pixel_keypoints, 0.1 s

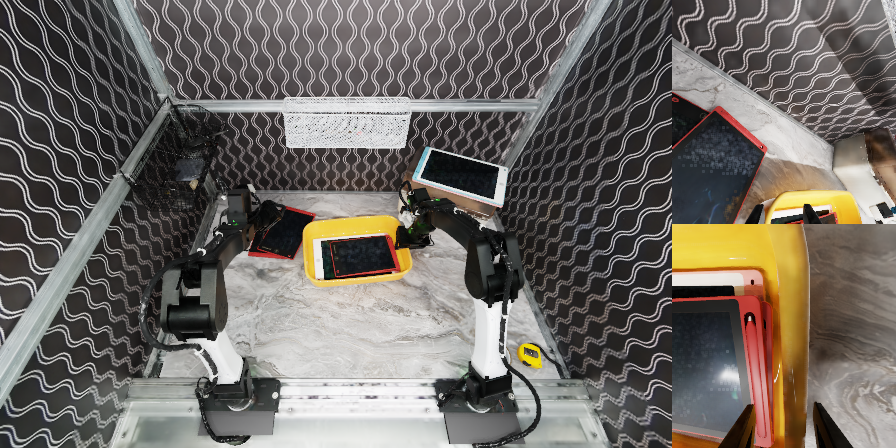R 231 78 1000, -22 49 84, 97 4 24, 41. L -183 -43 941, 43 -29 86, 69 -50 -52, 30. Camera 882, 0 -62 -78

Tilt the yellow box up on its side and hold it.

R583509499560533501574534498 L419496500448475503441485497
